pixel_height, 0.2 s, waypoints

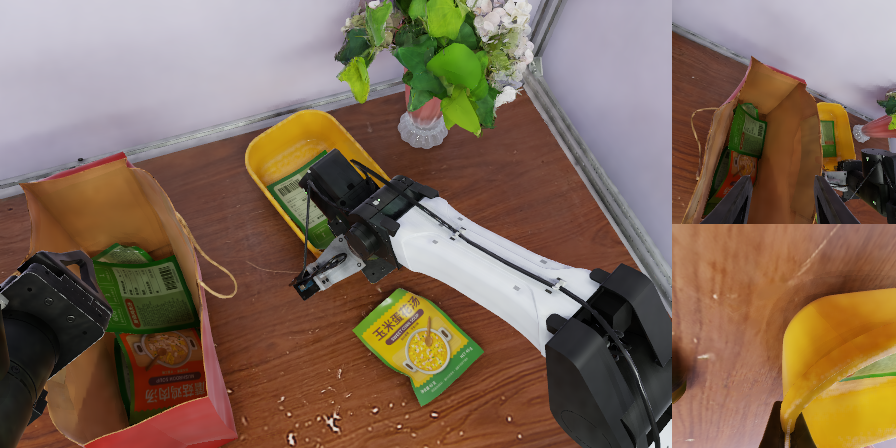R 41 715 336, 2 93 36, -59 -28 76, 6. L -230 414 159, -16 63 76, 79 -39 48, 46. Camera 774, -1 89 46, 100 1 0

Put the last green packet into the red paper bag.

R367258061496523498494 L056283360500500500501
